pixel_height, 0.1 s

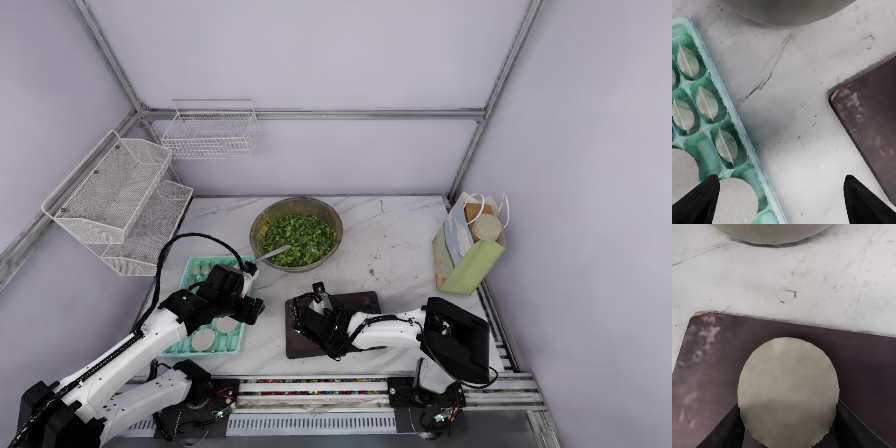R -43 827 325, -20 76 61, 96 2 29, 61. L -252 772 342, 20 88 44, 91 0 -41, 84. Camera 876, 0 77 64, 100 0 0

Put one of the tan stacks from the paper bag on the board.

R323313048508505499499 L249302104500500500501
